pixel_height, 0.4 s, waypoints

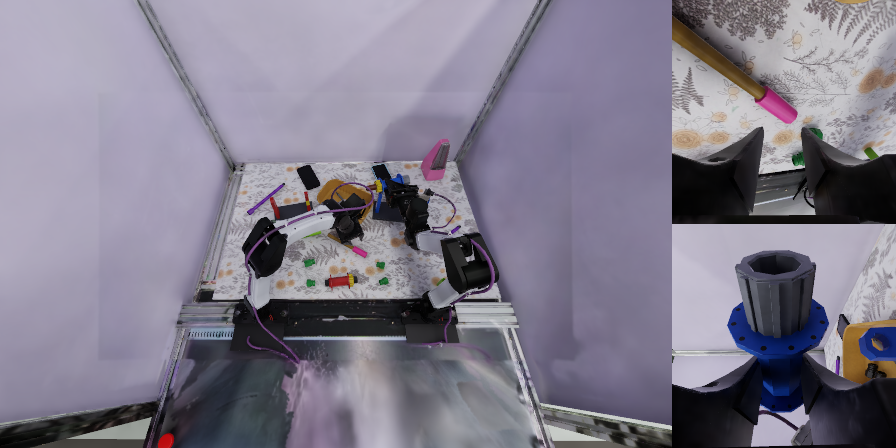R 184 737 608, -18 -1 98, 0 100 1, 34. L 58 871 440, 25 94 23, 91 -31 28, 39. Camera 958, -2 86 51, 100 2 0

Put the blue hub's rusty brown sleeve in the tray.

R388184221500500500466 L355232119525540484499
